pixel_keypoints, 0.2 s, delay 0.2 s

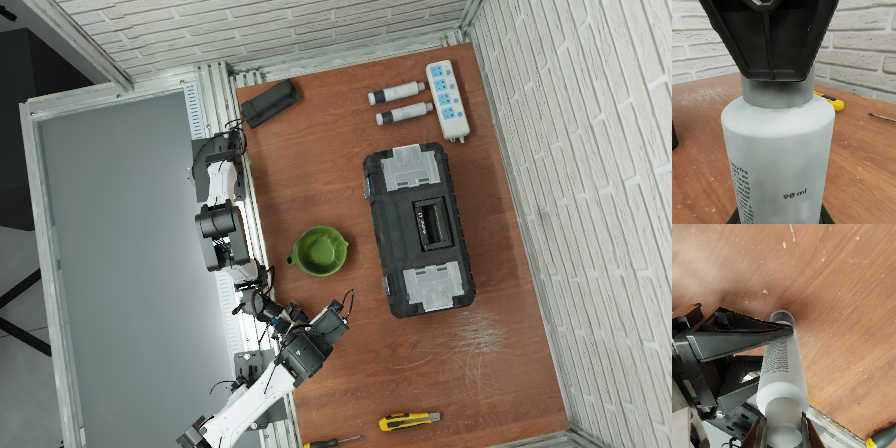R -63 277 1142, 1 14 99, 79 61 -9, 20. L -63 285 1236, 87 48 -4, -49 87 -9, 34. Camera 1332, -1 -13 -99

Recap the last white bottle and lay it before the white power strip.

R470682500471670499477678501 L435633498474671498478661496
